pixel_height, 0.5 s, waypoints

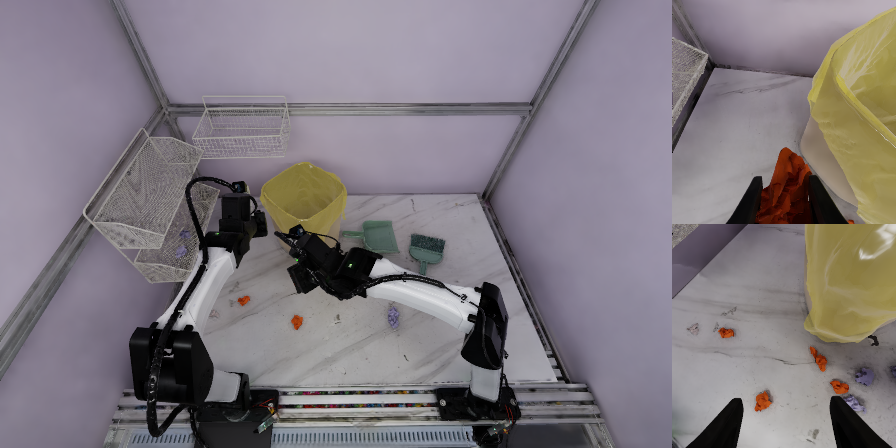R -81 682 402, -44 73 52, 80 5 60, 62. L -237 664 554, -8 60 79, 99 -3 13, 29. Camera 904, 0 78 63, 100 0 0

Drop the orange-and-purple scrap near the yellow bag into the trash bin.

R304300139484503481501 L251202327501502507474
